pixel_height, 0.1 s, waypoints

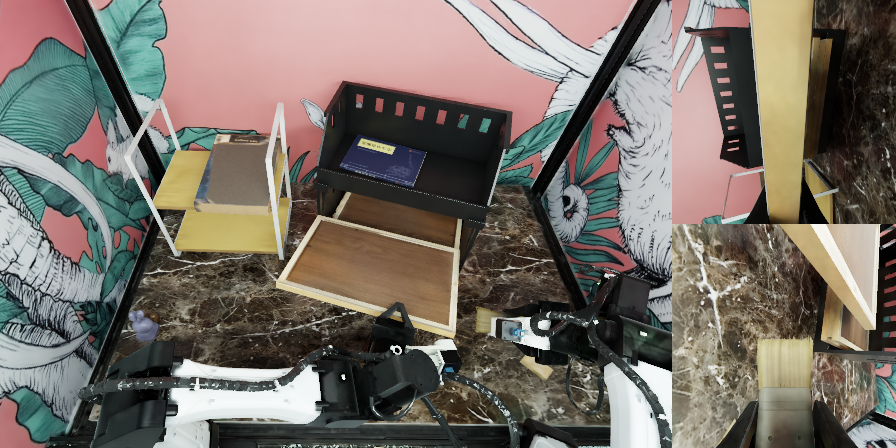R 327 674 312, -44 74 52, 12 -52 84, 37. L 115 642 321, 31 28 91, -9 96 -27, 14. Camera 880, 0 77 63, 100 0 0

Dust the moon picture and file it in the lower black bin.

R512325206500498500463 L398314231498501503486
